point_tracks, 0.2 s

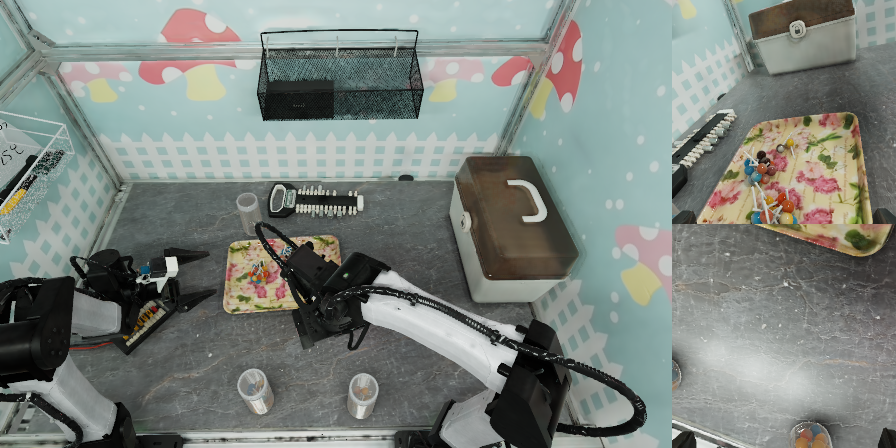R -17 194 738, -14 45 88, 92 -26 28, 83. L -281 107 837, 94 -22 25, 30 88 -36, 83. Camera 864, 1 -63 -78
0: (336.1, 310.0, 0.632)
1: (301.5, 335.1, 0.723)
2: (351.7, 317.1, 0.752)
10: (146.8, 287.9, 0.806)
11: (210.4, 296.0, 0.818)
12: (201.8, 251.8, 0.855)

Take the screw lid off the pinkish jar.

0: (350.6, 326.2, 0.613)
1: (317.6, 354.8, 0.703)
2: (369.5, 337.8, 0.726)
10: (146.8, 287.9, 0.806)
11: (210.5, 296.3, 0.818)
12: (201.8, 251.6, 0.856)
